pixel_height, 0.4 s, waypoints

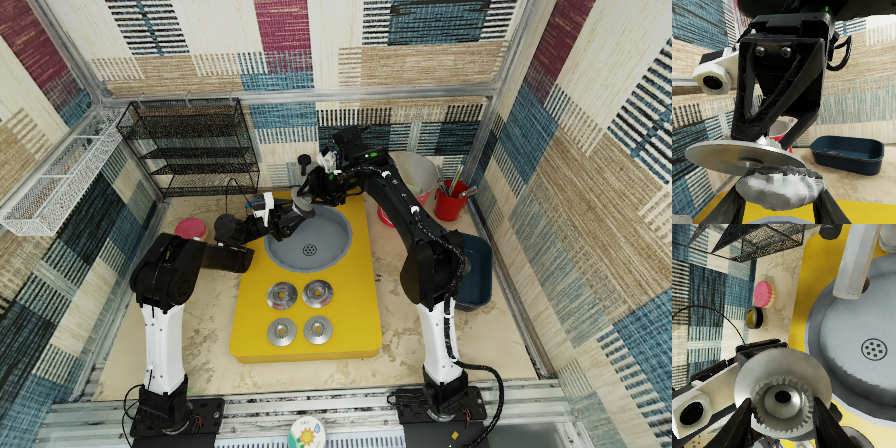R -88 583 586, -75 63 21, 66 73 18, 42. L -108 617 569, 93 -26 24, 29 16 -94, 45. Camera 853, -2 77 64, 100 2 0

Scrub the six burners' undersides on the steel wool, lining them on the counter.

R306207273495499499485 L301210236501501501495
